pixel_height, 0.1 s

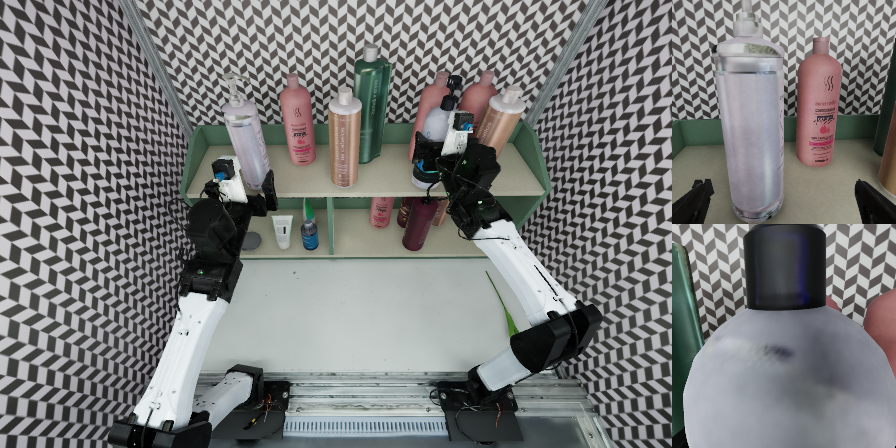R 246 394 599, -8 -12 99, 100 0 8, 94. L -197 407 471, 8 -12 99, 100 -1 -8, 94. Camera 899, -1 78 63, 100 1 0

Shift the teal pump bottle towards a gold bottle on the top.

R438135505500500500459 L250175492500500500501
